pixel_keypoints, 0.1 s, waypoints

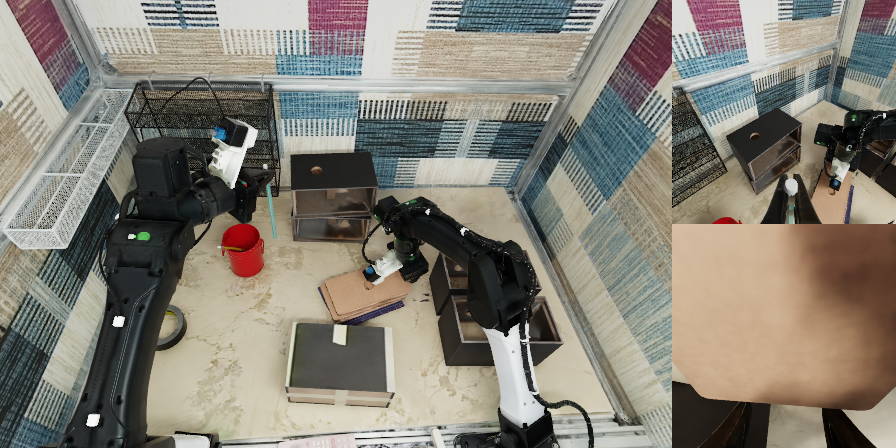R 189 123 1006, 18 57 80, -37 -72 59, 52. L -117 -82 642, 62 -40 68, 76 51 -39, 4. Camera 888, 3 -64 -77

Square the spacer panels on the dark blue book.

R566537497574590497561557497 L370465500435432501427424498
